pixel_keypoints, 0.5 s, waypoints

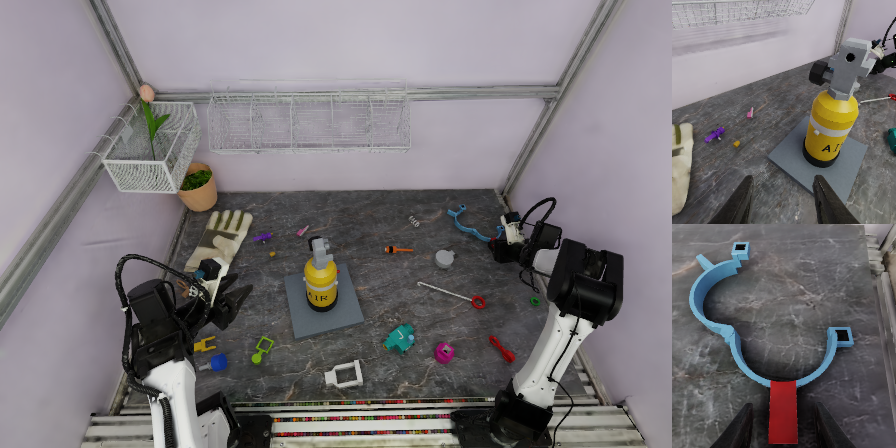R 514 64 1060, -13 -18 97, 99 -12 11, 45. L -210 132 728, 57 -40 72, 80 46 -38, 41. Camera 878, 0 -63 -77

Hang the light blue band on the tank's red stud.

R688541485658527489664525484 L357639500413600502396580498
